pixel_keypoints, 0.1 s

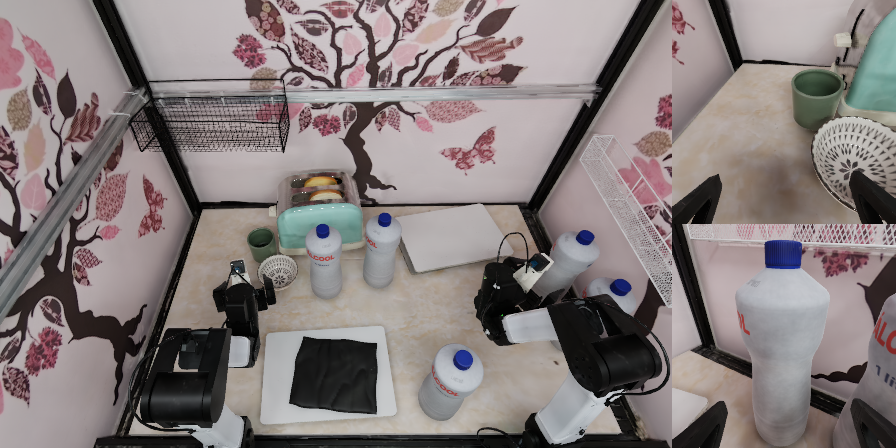R 501 129 883, 89 -31 35, 46 65 -61, 95. L -238 152 954, -23 -45 86, 97 -16 17, 94. Camera 918, -2 -66 -75

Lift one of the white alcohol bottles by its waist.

R669606504687553503724605503 L410631500
